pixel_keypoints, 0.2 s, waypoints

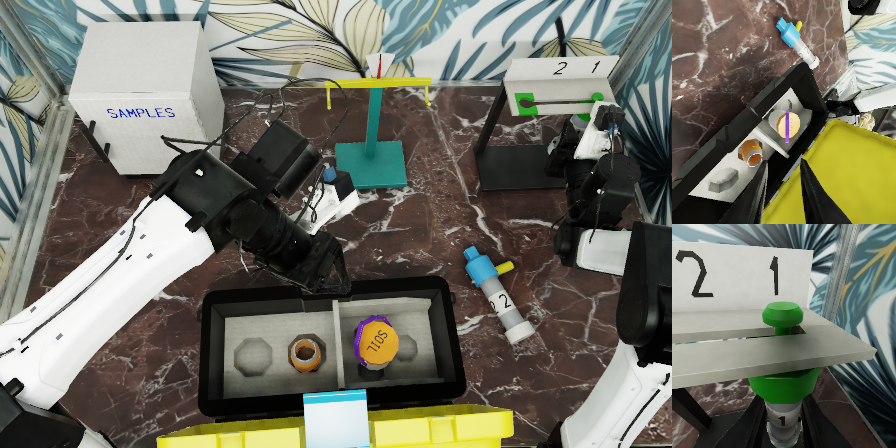R 407 -164 873, 14 -84 52, 99 12 -7, 32. L -4 73 657, 55 50 67, 69 18 -70, 33. Camera 843, 0 -45 -89

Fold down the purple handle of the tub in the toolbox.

R746442505728358507749362508 L437518500512595498482577502
